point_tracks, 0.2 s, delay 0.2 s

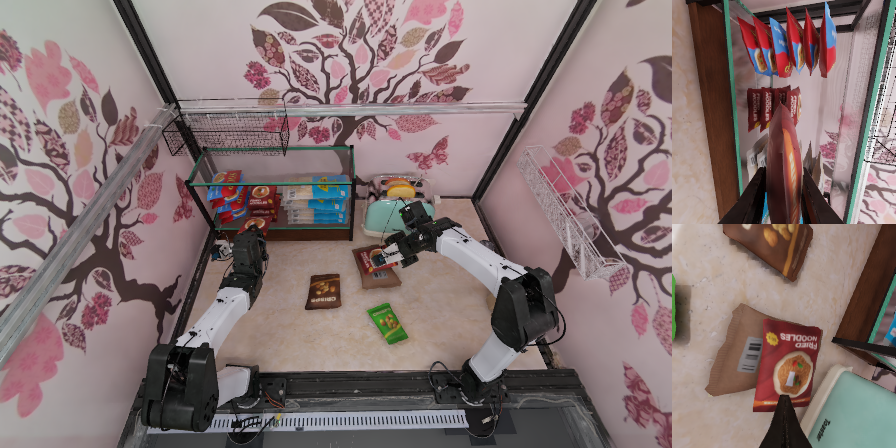R 165 105 873, -43 38 82, -42 -88 19, 0. L -256 25 846, -20 -54 82, -3 -83 -56, 27. Camera 883, -1 -64 -77
0: (411.5, 244.6, 0.775)
1: (388.5, 259.4, 0.872)
2: (385.6, 253.8, 0.875)
10: (252.3, 256.4, 0.748)
11: (252.7, 225.7, 0.833)
12: (255.6, 237.9, 0.859)

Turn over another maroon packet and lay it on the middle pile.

0: (411.5, 244.5, 0.776)
1: (388.5, 259.4, 0.872)
2: (385.6, 253.8, 0.875)
10: (247.1, 249.1, 0.746)
11: (248.7, 218.3, 0.829)
12: (251.8, 229.5, 0.855)
